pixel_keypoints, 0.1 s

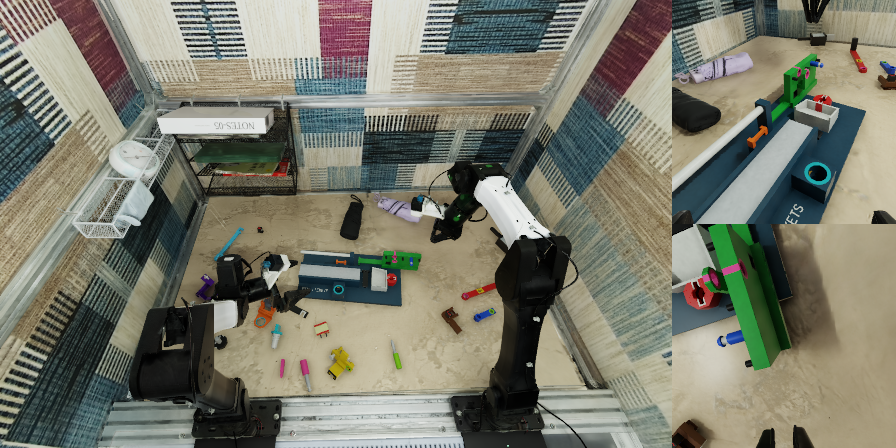R 283 40 887, -31 61 73, 40 -61 68, 11. L -100 145 835, 89 -19 42, 42 71 -57, 89. Camera 863, -1 -63 -78

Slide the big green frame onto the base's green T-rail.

R625490544598532537599525530 L419598500470605500456556500
